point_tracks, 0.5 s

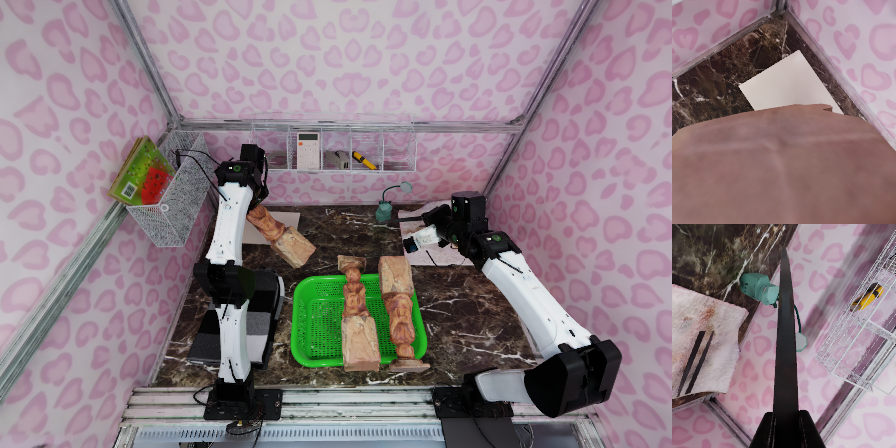R 259 -16 800, -22 -26 94, -48 -81 -33, 15. L -275 -63 875, -32 21 92, 61 -71 37, 52. Camera 889, -1 -65 -76
0: (452.3, 230.2, 0.687)
1: (429.0, 223.4, 0.805)
2: (424.5, 213.4, 0.794)
10: (249.1, 191.7, 0.764)
11: (256.1, 196.1, 0.889)
12: (239.4, 211.9, 0.862)

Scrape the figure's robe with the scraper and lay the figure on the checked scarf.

0: (481.9, 235.5, 0.685)
1: (456.6, 226.4, 0.803)
2: (454.9, 220.2, 0.797)
10: (237.8, 188.9, 0.743)
11: (250.2, 195.4, 0.864)
12: (240.4, 201.0, 0.857)
